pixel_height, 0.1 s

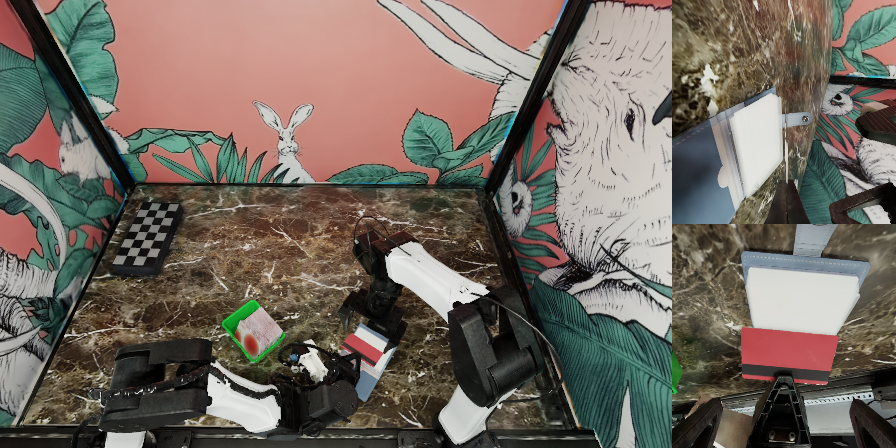R 71 777 327, -21 93 -29, 87 4 -50, 90. L 50 819 296, 50 42 76, 24 -91 34, 0. Camera 881, 1 77 63, 100 -1 0

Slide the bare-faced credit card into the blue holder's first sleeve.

R365345092492505499501 L359357067503500498499
